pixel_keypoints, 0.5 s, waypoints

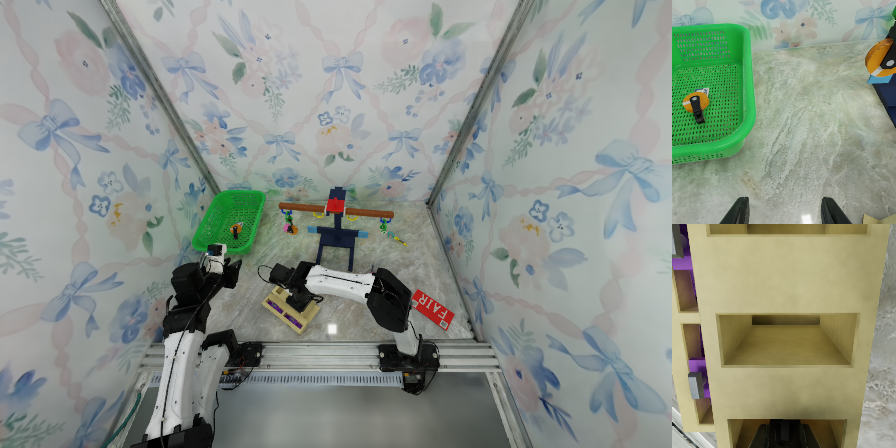R -122 285 806, -12 56 82, 56 -64 52, 16. L -354 132 759, 16 -43 89, 98 14 -11, 41. Camera 898, 0 -63 -78

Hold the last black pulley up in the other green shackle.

R467596477466616485469609475 L375592500408559499389555501
